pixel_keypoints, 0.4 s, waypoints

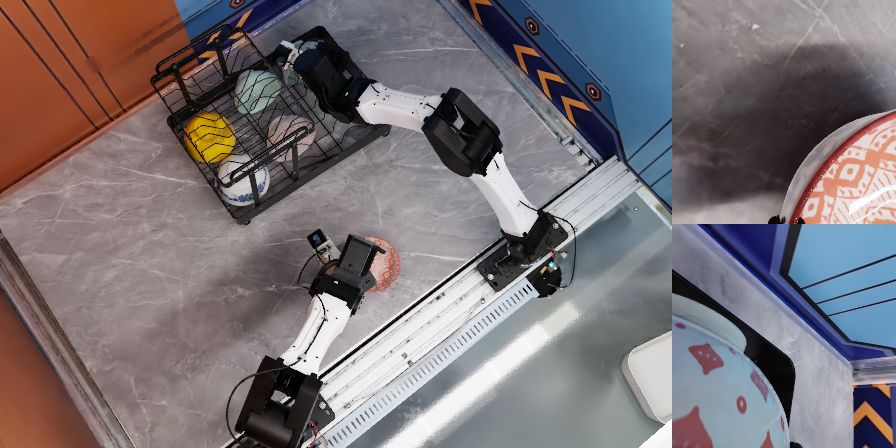R -30 -375 1487, -12 -71 69, 39 -68 -62, 7. L 26 109 1402, 8 -6 100, 83 -55 -10, 5. Camera 1426, 0 -28 -96

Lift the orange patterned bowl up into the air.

R494286503486246502489234506 L509593500517576500509584500
